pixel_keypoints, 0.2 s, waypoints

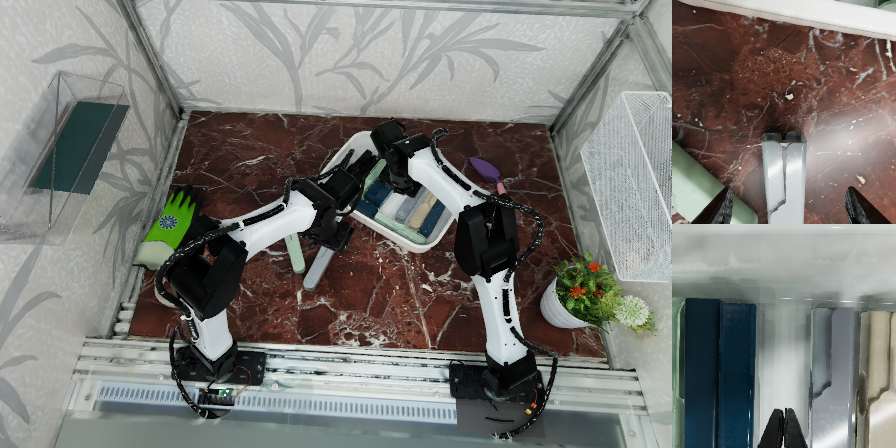R 174 -99 1062, 16 16 97, 83 52 -22, 0. L -17 36 980, 10 31 95, 90 37 -22, 69. Camera 950, 1 -47 -88

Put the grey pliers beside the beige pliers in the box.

R566423500563441500569447500 L486516549507547545478528542
